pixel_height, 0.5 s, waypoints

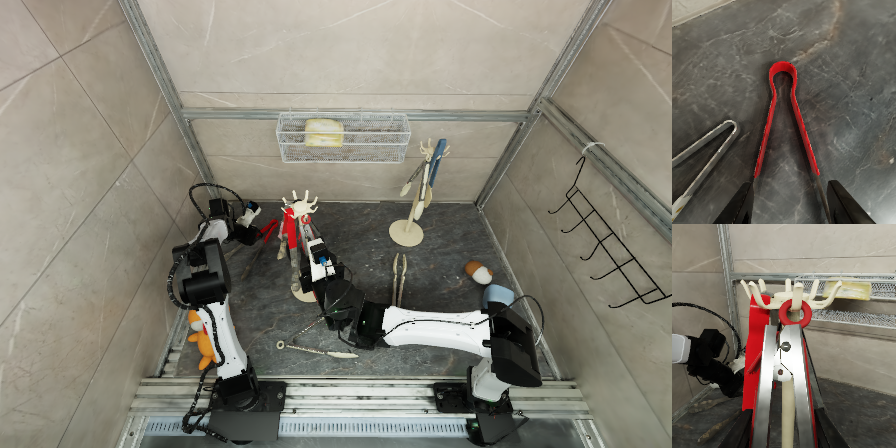R -57 547 376, -38 -4 92, 93 -2 38, 40. L -303 818 638, 33 78 54, 86 -2 -50, 49. Camera 885, 1 77 64, 100 -1 0

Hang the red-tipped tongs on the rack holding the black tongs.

R310248337513501506460 L255233067500500500501
